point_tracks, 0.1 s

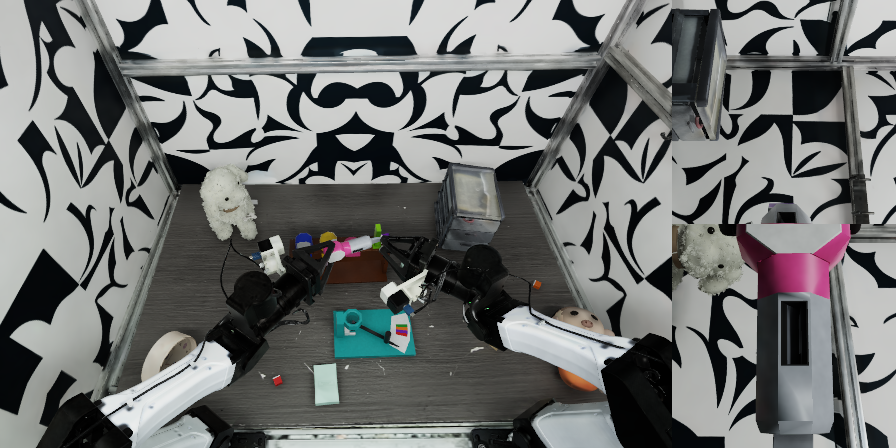R 100 44 758, -84 -42 34, 0 -63 -78, 33. L -14 57 743, 66 -59 47, 0 -62 -78, 40. Camera 889, 0 -63 -78
0: (443.1, 274.3, 0.718)
1: (385.1, 253.9, 0.779)
2: (388.0, 238.2, 0.738)
10: (284.1, 295.3, 0.686)
11: (328.5, 244.6, 0.719)
12: (328.8, 261.9, 0.766)

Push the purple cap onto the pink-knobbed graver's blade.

0: (453.1, 277.8, 0.714)
1: (395.0, 255.3, 0.777)
2: (398.6, 239.5, 0.735)
10: (283.6, 295.7, 0.687)
11: (327.8, 251.1, 0.737)
12: (327.9, 256.9, 0.752)
